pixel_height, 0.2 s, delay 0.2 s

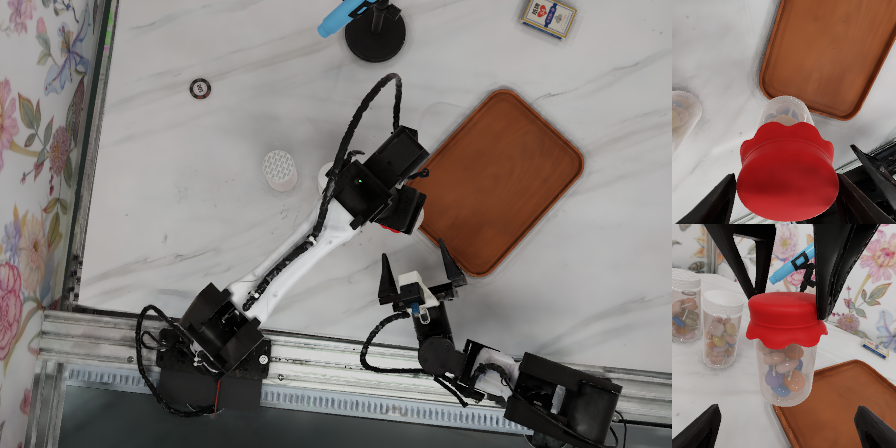R 143 1215 64, -23 8 97, 92 -30 24, 93. L 104 1160 136, 32 95 -2, 88 -30 -37, 70. Camera 1333, 1 100 9, 100 -1 0

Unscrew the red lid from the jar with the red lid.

R414253113500500498500 L393206173501500500459
